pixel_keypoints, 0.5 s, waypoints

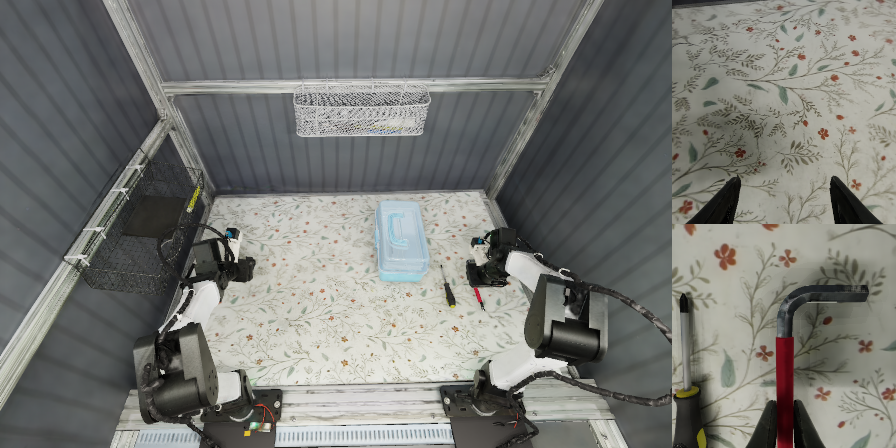R 439 179 936, 1 39 92, 100 -2 0, 9. L -289 118 909, 11 -12 99, 99 8 -10, 61. Camera 884, -2 -63 -77

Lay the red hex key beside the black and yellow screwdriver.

R653573525632585523639585523 L388573500419559501396555500
